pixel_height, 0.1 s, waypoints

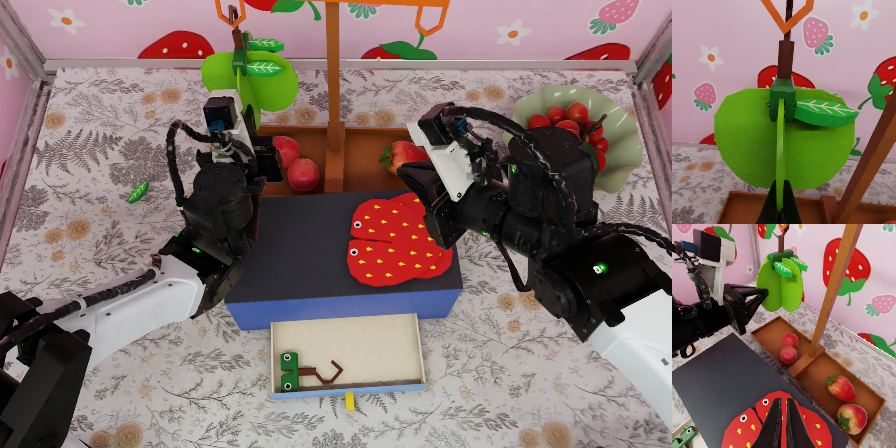R 79 562 330, -65 43 63, 70 -1 72, 6. L -125 629 461, 2 3 100, 100 -9 -2, 3. Camera 867, -1 90 43, 100 1 0

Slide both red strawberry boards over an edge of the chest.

R410174305500501501499 L251122221500500500497
